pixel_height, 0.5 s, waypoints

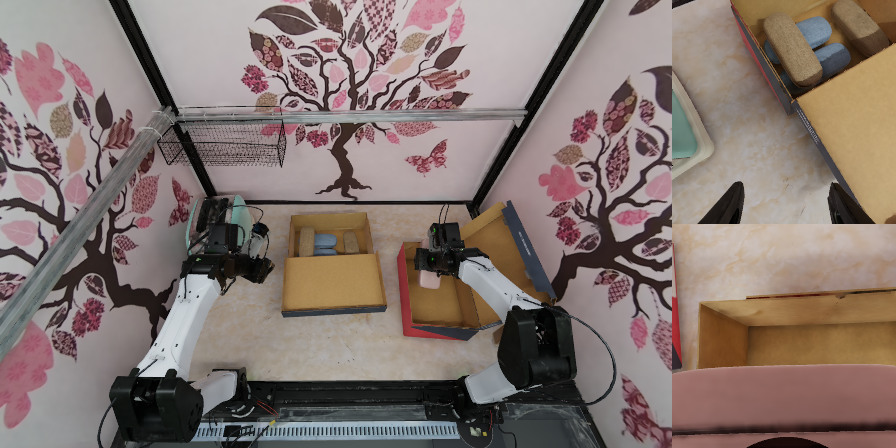R 295 772 482, -7 85 52, 99 13 -7, 61. L -216 684 421, 29 79 54, 89 -1 -46, 54. Camera 887, 0 77 64, 100 0 0

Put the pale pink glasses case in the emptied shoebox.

R420270050498499502489 L262263203500500500501
